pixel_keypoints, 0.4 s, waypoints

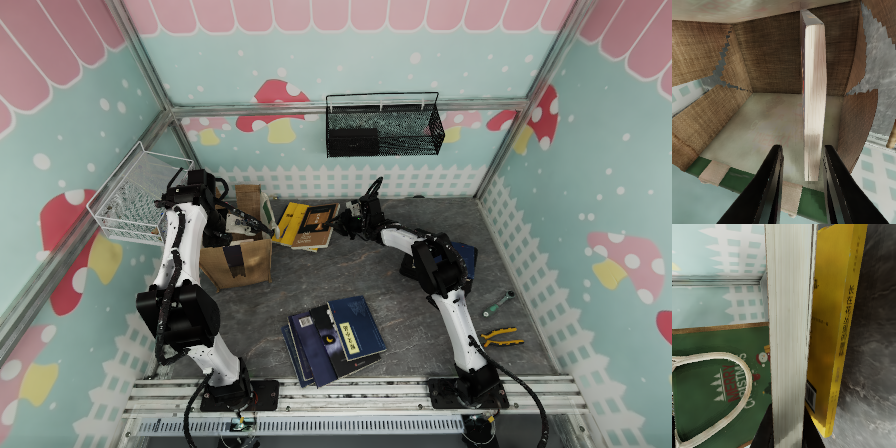R -22 2 1035, -87 1 48, 37 67 65, 14. L -321 42 821, -4 40 92, 16 91 -39, 26. Camera 890, 0 -64 -77

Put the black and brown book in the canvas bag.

R540499393503495394505502386 L376522339396541388393497365
